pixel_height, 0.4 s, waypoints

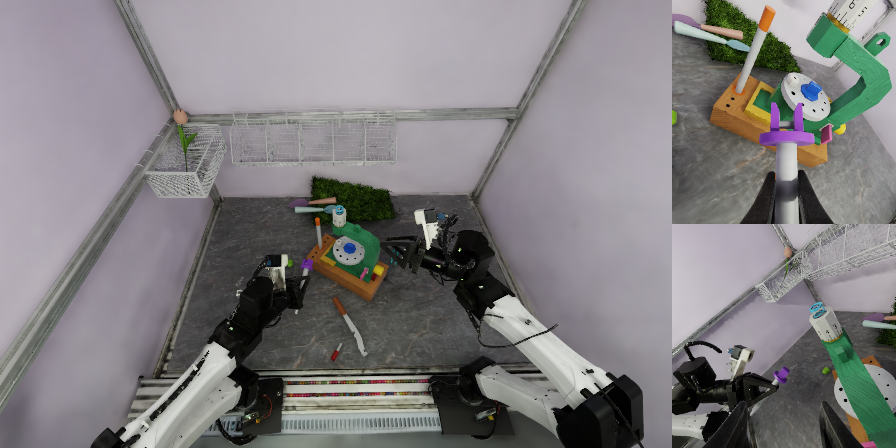R 128 559 391, -89 5 45, 40 58 71, 49. L -93 696 362, 53 38 76, 81 -50 -30, 13. Camera 888, 0 78 63, 100 0 0

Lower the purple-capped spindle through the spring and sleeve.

R373232371515479525499 L309269272522531478487
